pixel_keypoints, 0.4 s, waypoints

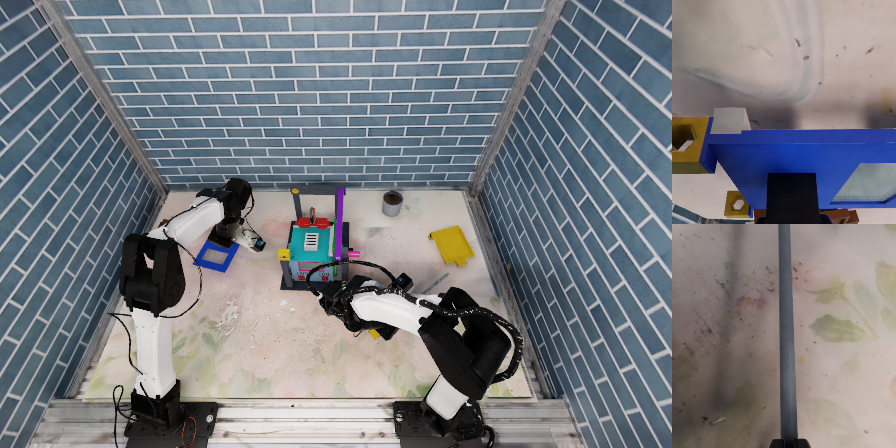R 155 229 830, 62 17 77, 61 52 -60, 7. L -341 47 993, -36 39 85, -30 81 -50, 22. Camera 875, -2 -63 -78

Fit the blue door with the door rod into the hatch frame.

R524636433544620448551628456 L383492446388515470391506456
